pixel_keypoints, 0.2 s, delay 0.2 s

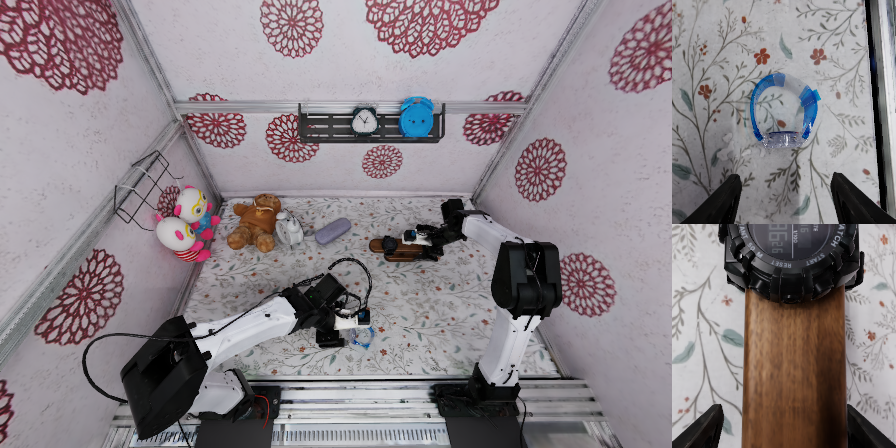R 283 86 887, -49 38 78, 0 -90 44, 79. L 20 303 704, 49 57 66, -3 77 -64, 63. Camera 799, 0 -64 -77

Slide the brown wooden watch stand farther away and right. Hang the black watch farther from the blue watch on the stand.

R616508436588550439584505446 L494647548514685549514646538
